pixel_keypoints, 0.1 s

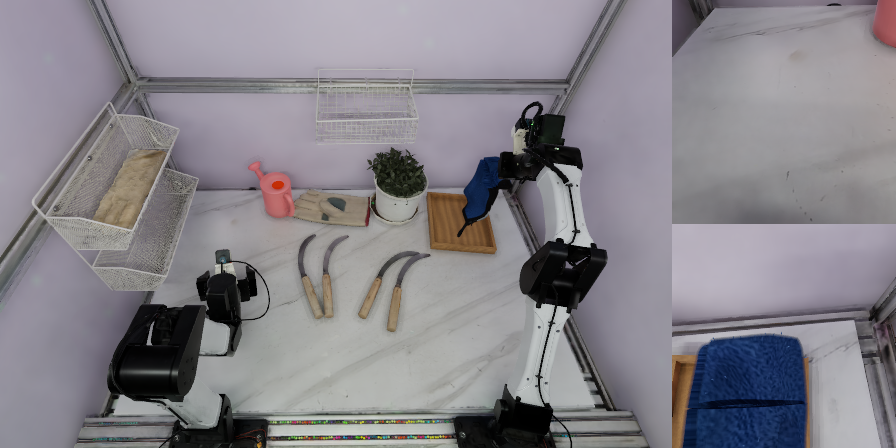R 462 -151 964, 4 -8 100, 100 6 -4, 9. L -285 129 938, -26 -46 85, 97 -10 24, 93. Camera 887, 1 -63 -78

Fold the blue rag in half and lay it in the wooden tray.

R691412498666417498673418498 L393616500
